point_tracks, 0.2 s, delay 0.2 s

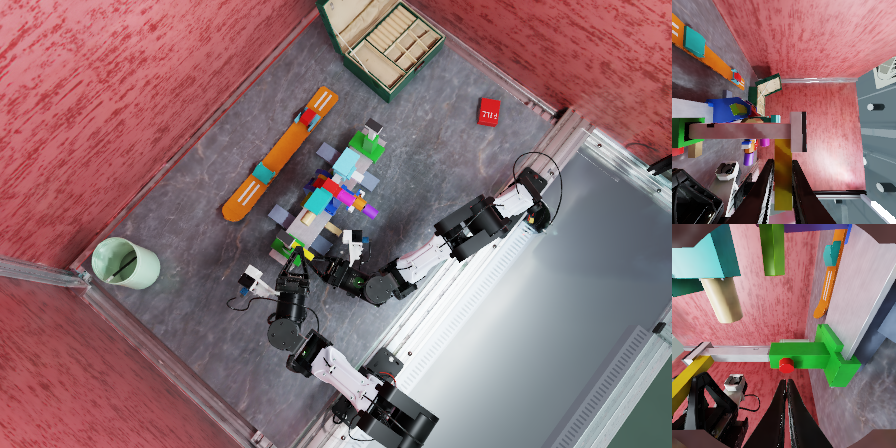R -60 84 1213, -90 -44 8, -1 19 98, 0. L -80 62 1105, 13 -97 21, 1 -21 -98, 16. Camera 1323, 0 -20 -98
0: (356.3, 282.8, 1.204)
1: (310.1, 259.3, 1.204)
2: (310.4, 260.4, 1.223)
10: (290.2, 309.8, 1.080)
11: (298.0, 252.0, 1.087)
12: (299.0, 254.5, 1.122)

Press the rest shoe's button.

10: (290.4, 309.9, 1.087)
11: (298.4, 253.0, 1.102)
12: (299.0, 254.4, 1.121)
